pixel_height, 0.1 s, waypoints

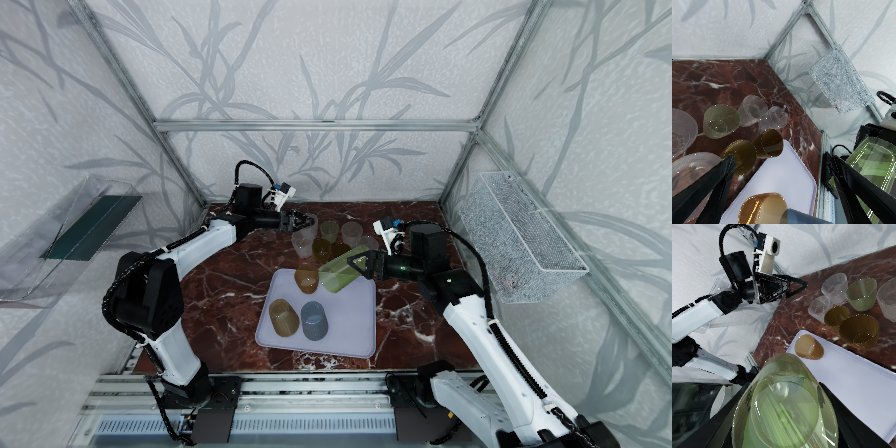R 60 520 308, -83 41 39, 55 70 45, 66. L -97 566 479, 92 33 22, 40 -68 -61, 95. Camera 799, 0 77 64, 100 0 0

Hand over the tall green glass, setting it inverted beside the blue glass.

R363277269501493486487 L311231193505516523501
